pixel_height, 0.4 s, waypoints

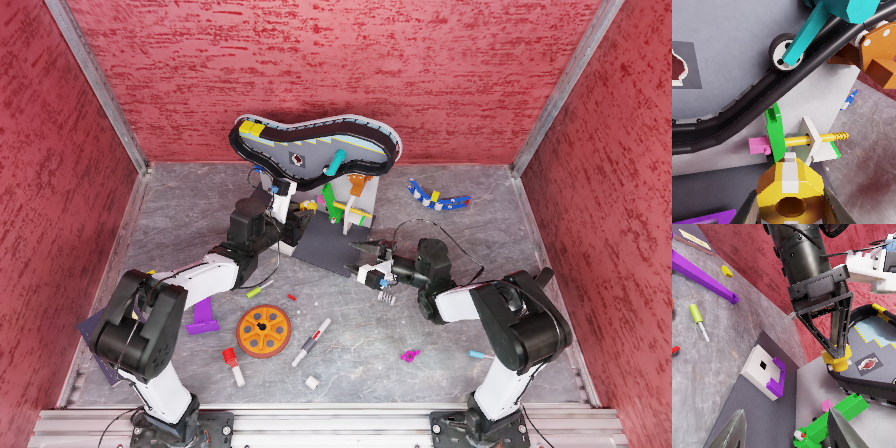R 61 803 470, -93 9 35, 16 -77 62, 51. L -54 779 573, 63 29 72, 78 -21 -59, 37. Camera 962, 2 82 57, 100 -3 0

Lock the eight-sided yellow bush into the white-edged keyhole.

R354258154500500499501 L286191197528478504463
